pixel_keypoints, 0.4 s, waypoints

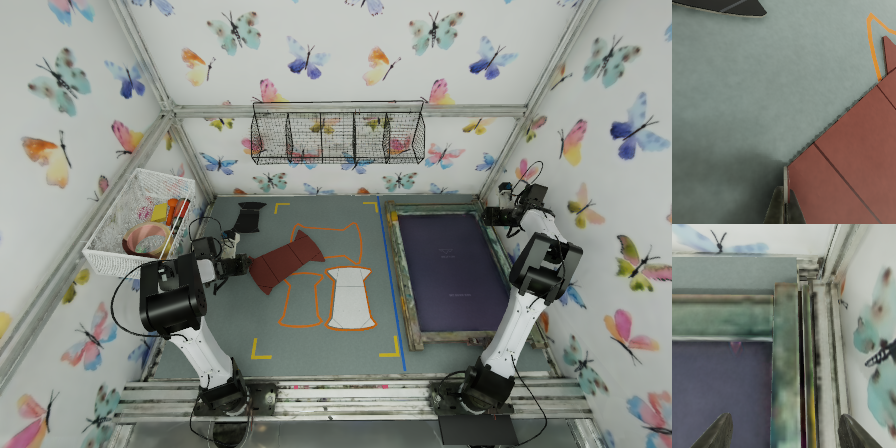R 575 -29 1034, -2 -5 100, 100 -1 2, 67. L -305 131 977, 36 -4 93, 92 -14 -36, 2. Camera 870, 0 -63 -78

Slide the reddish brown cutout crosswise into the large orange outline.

R676489500646488500666488500 L401550545429552530427552528
